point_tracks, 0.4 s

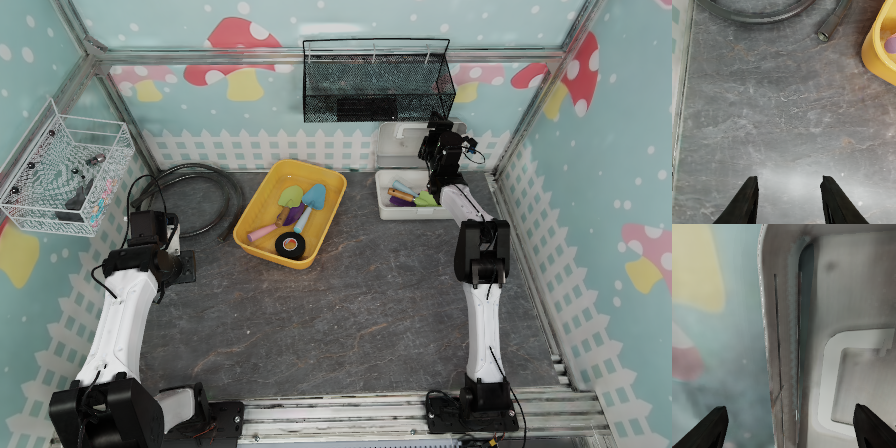R 282 -285 1093, 0 -80 60, -5 60 80, 85. L -356 107 852, -11 18 98, 99 -11 13, 43. Camera 940, 3 -57 -82
0: (438.6, 155.5, 1.021)
1: (436.4, 112.4, 1.051)
2: (427.3, 141.1, 1.135)
10: (162.8, 267.3, 0.735)
11: (195.1, 268.8, 0.856)
12: (166.6, 272.3, 0.848)

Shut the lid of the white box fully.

0: (438.0, 156.5, 1.033)
1: (432.7, 121.0, 1.084)
2: (427.8, 138.5, 1.133)
10: (162.9, 267.5, 0.735)
11: (195.3, 269.0, 0.856)
12: (166.5, 272.4, 0.848)
